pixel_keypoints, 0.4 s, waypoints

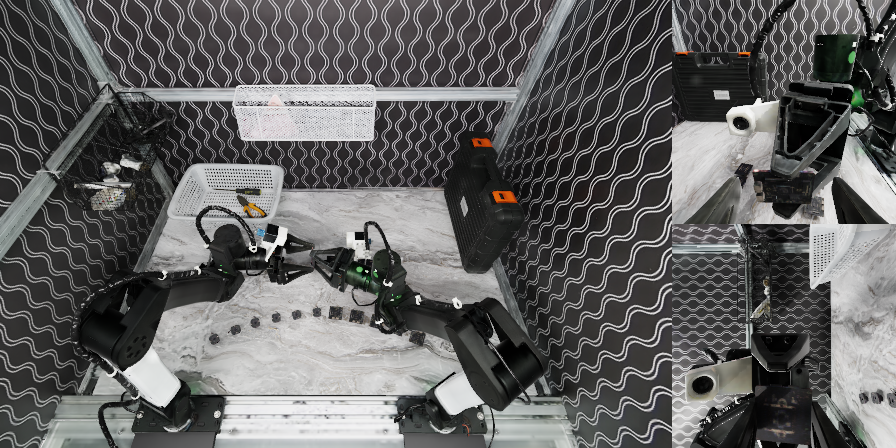R -48 85 776, -91 -31 27, 1 64 77, 37. L -68 82 774, 100 -1 0, 0 77 -64, 64. Camera 879, 0 -63 -78

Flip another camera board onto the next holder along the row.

R526579500480543504481561497 L423552501471576499473529505
